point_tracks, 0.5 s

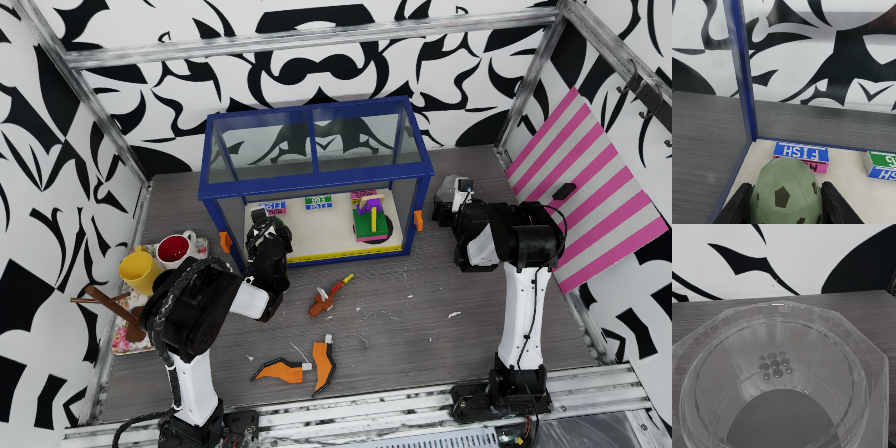R 332 -74 1076, -2 -65 76, 100 -4 0, 81. L -178 -3 936, -25 -71 66, 96 -24 11, 43. Camera 889, -3 -56 -83
0: (462.2, 225.5, 0.986)
1: (433.1, 199.0, 1.076)
2: (468.0, 197.6, 1.076)
10: (271.8, 259.7, 0.856)
11: (277.5, 220.0, 0.939)
12: (253.1, 226.0, 0.932)

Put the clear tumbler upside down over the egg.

0: (462.2, 225.5, 0.986)
1: (440.2, 198.8, 1.076)
2: (460.9, 197.9, 1.076)
10: (273.5, 262.7, 0.889)
11: (271.4, 225.4, 0.968)
12: (263.8, 227.1, 0.966)
